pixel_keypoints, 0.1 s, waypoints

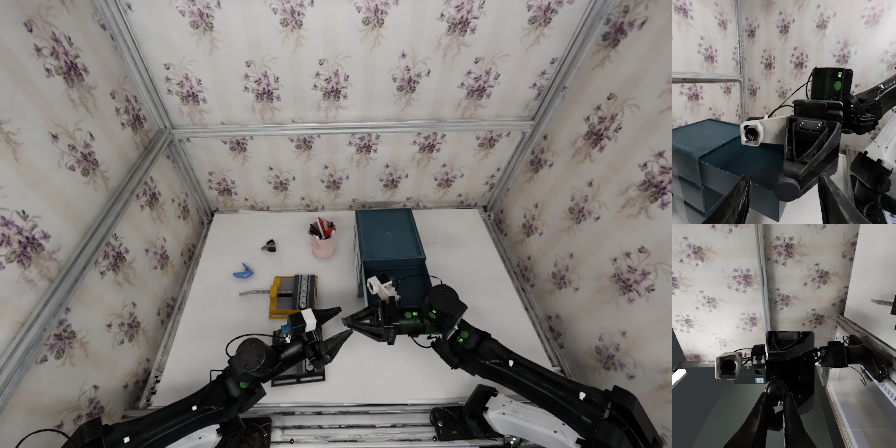R 35 206 638, -100 2 1, 2 69 72, 10. L 12 207 638, 88 -46 13, 43 65 -63, 48. Camera 904, -2 -66 -75

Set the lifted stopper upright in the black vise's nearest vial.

R573643501517641506516648495 L454691498513671496498626502
